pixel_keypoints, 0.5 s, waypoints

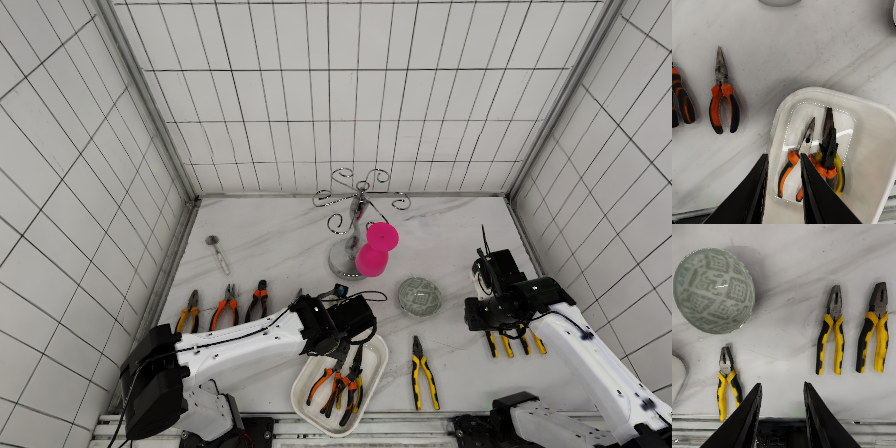R 328 220 791, 1 40 92, 100 -1 0, 39. L -17 266 786, 3 35 94, 96 26 -13, 30. Camera 884, -1 -65 -76

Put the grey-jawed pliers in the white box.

R662628500625641500654641500 L459619599478632585456626584
